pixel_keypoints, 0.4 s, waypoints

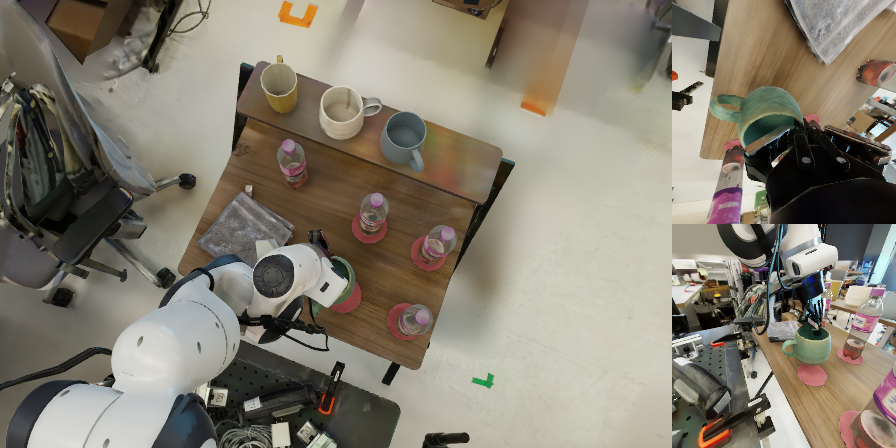R -16 76 1168, 24 -1 97, -12 -99 2, 8. Camera 1264, 0 -24 -97

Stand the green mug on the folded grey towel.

R408491500430499500429485500
